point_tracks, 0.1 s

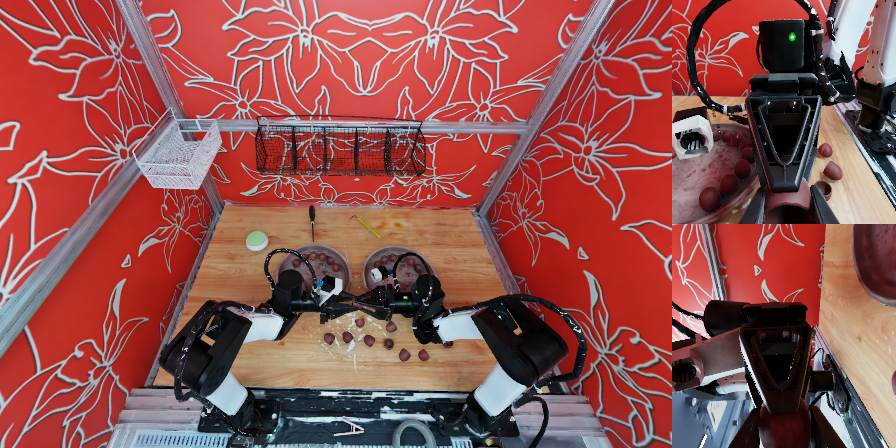R 64 217 748, -100 0 2, 1 69 73, 30. L 47 217 745, 100 5 5, -1 74 -67, 29. Camera 861, 1 -66 -75
0: (402.9, 303.0, 0.746)
1: (359.6, 298.5, 0.730)
2: (358.7, 307.0, 0.766)
10: (309.3, 301.4, 0.739)
11: (353.5, 311.7, 0.728)
12: (352.9, 295.0, 0.761)

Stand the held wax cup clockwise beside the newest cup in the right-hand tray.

0: (402.9, 303.0, 0.746)
1: (359.5, 299.0, 0.732)
2: (358.7, 306.5, 0.763)
10: (309.3, 301.4, 0.739)
11: (353.4, 311.3, 0.729)
12: (352.9, 295.4, 0.760)
